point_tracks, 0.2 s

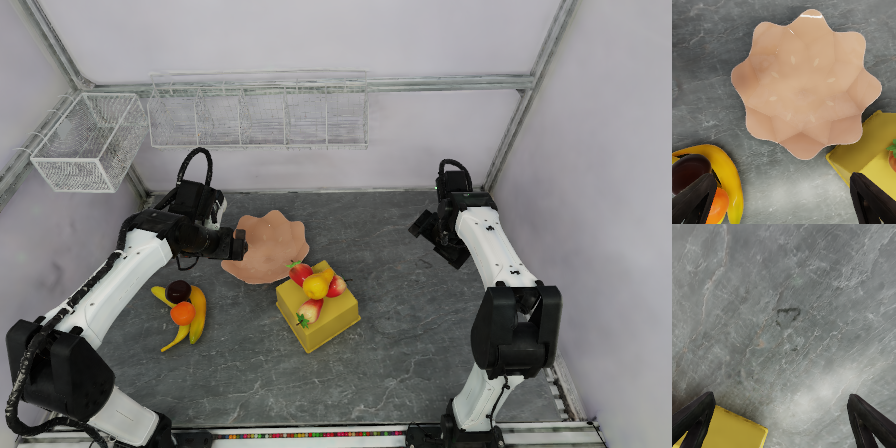R 242 56 891, 0 36 93, 75 62 -24, 96. L -262 53 848, 10 18 98, 99 3 -11, 96. Camera 892, -1 -63 -77
0: (448.9, 230.0, 0.779)
1: (415.9, 232.1, 0.905)
2: (454.4, 262.2, 0.877)
10: (199.4, 239.8, 0.730)
11: (247.5, 247.9, 0.841)
12: (199.8, 245.9, 0.854)

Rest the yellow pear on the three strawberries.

0: (448.9, 230.0, 0.779)
1: (415.8, 232.1, 0.905)
2: (454.5, 262.3, 0.877)
10: (195.5, 238.2, 0.719)
11: (246.4, 244.9, 0.829)
12: (198.4, 242.7, 0.845)
